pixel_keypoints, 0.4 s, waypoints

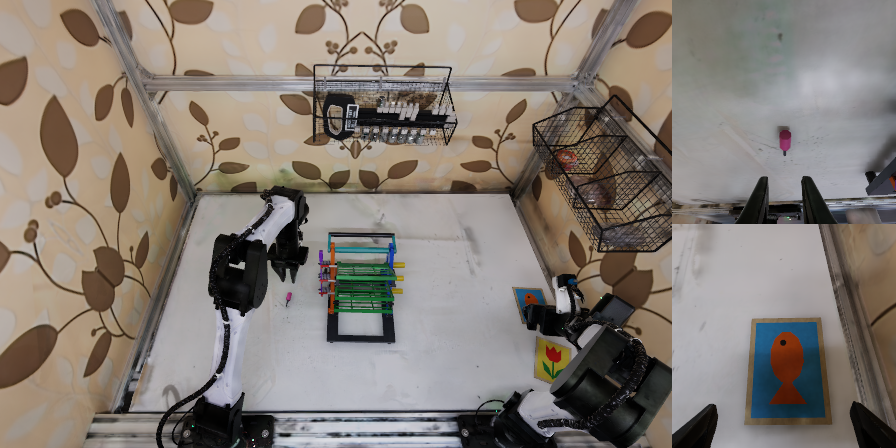R 540 226 901, 5 -8 100, 100 7 -4, 93. L -129 147 956, -3 85 52, 99 10 -11, 23. Camera 898, 0 -63 -77

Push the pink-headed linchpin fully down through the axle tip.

R737656501686628501729632501 L451529506463583508445580509
